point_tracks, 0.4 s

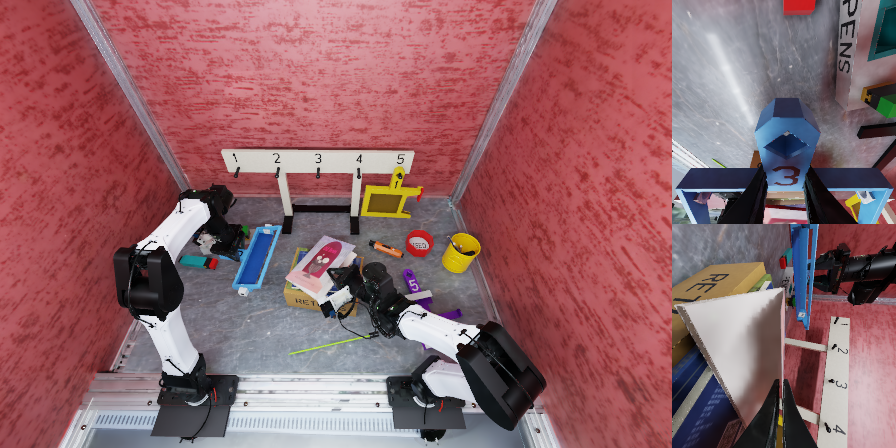R -14 142 812, -73 -27 63, -26 -74 -62, 2. L -310 95 886, 17 64 75, 16 -77 62, 34. Camera 881, 0 -63 -77
0: (363.8, 289.7, 0.737)
1: (332.2, 274.8, 0.818)
2: (330.3, 270.1, 0.805)
10: (220.7, 230.7, 0.796)
11: (241.8, 247.0, 0.903)
12: (235.5, 261.2, 0.869)

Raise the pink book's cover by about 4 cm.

0: (368.9, 281.1, 0.753)
1: (330.8, 276.7, 0.813)
2: (328.6, 273.0, 0.800)
10: (223.7, 231.5, 0.794)
11: (242.9, 252.0, 0.890)
12: (240.7, 257.3, 0.878)
